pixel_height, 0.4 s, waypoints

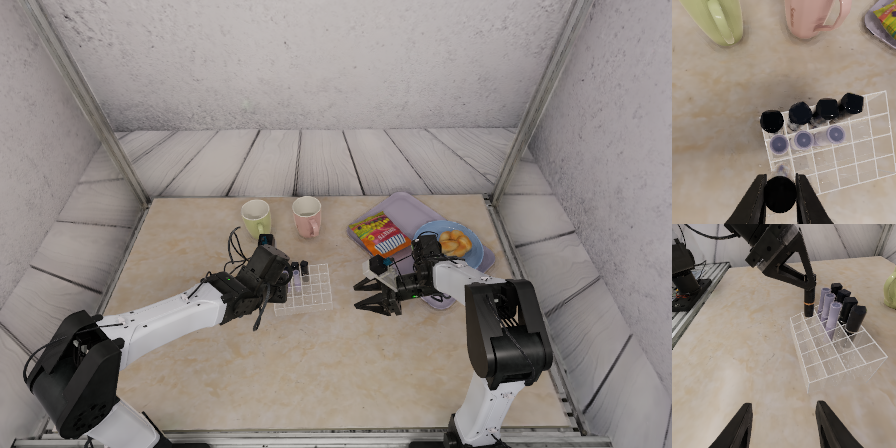R 54 763 442, -94 35 -1, 2 7 100, 45. L -153 763 483, 8 75 66, 100 -3 -8, 19. Camera 884, 0 75 66, 100 0 0

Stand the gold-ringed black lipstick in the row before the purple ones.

R360296120500500500501 L275283108498501501487
